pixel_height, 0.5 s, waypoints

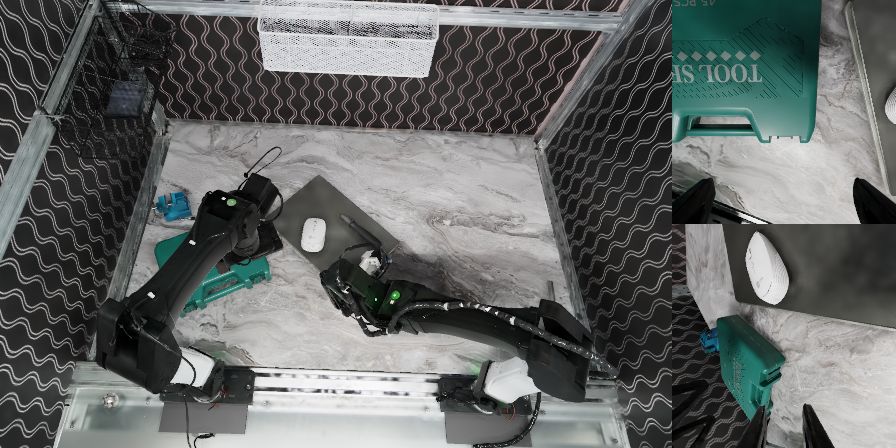R 2 855 324, -47 70 53, 46 71 -53, 25. L -170 836 370, -8 99 14, 90 1 44, 92. Camera 989, 2 88 47, 100 -2 0

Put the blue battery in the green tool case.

R327279133500500499499 L249256155500500499501
